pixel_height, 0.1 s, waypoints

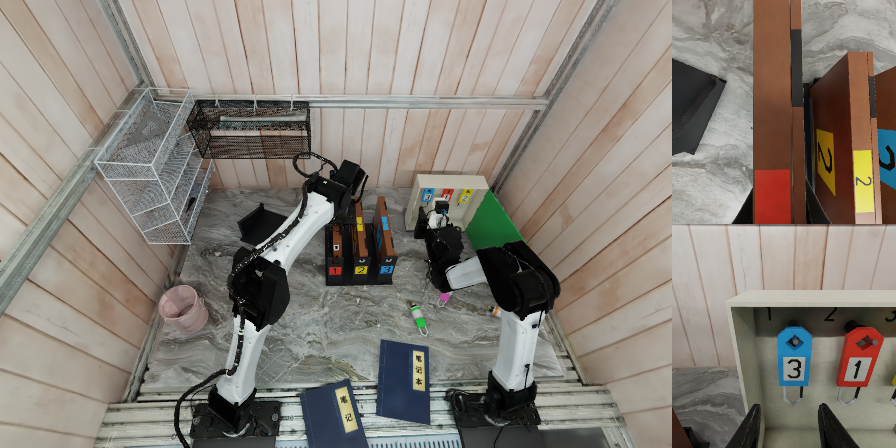R 296 728 637, 1 0 100, 100 0 -1, 42. L 12 694 576, 2 87 48, 100 -3 2, 22. Camera 878, 1 78 62, 100 -1 0

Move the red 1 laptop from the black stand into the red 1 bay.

R428210150501500500501 L336217188501500500478
